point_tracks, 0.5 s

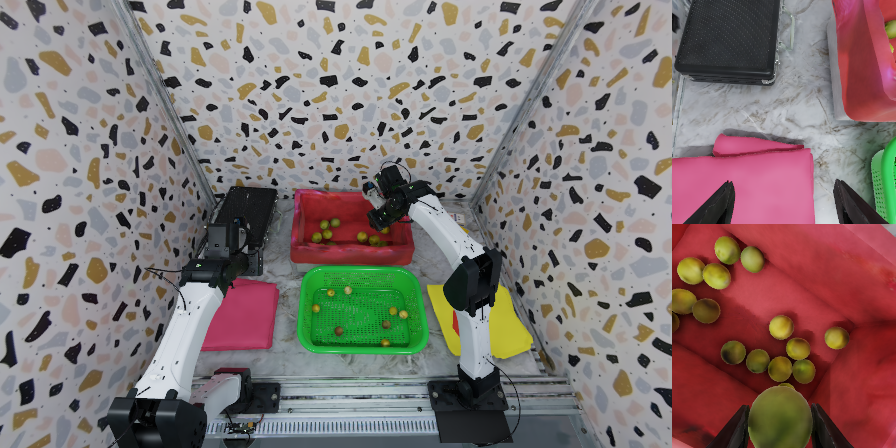R 136 -7 911, -21 27 94, 84 -45 31, 40. L -248 99 779, -2 1 100, 100 1 2, 69. Camera 891, 2 -64 -77
0: (391.7, 210.0, 0.798)
1: (370.0, 225.9, 0.901)
2: (384.5, 217.7, 0.920)
10: (232.8, 265.1, 0.659)
11: (263.7, 259.4, 0.780)
12: (231.7, 259.3, 0.778)

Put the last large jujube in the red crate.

0: (390.3, 214.4, 0.820)
1: (364.7, 229.7, 0.919)
2: (387.5, 220.7, 0.946)
10: (233.0, 265.0, 0.659)
11: (264.0, 259.3, 0.780)
12: (231.6, 259.2, 0.777)
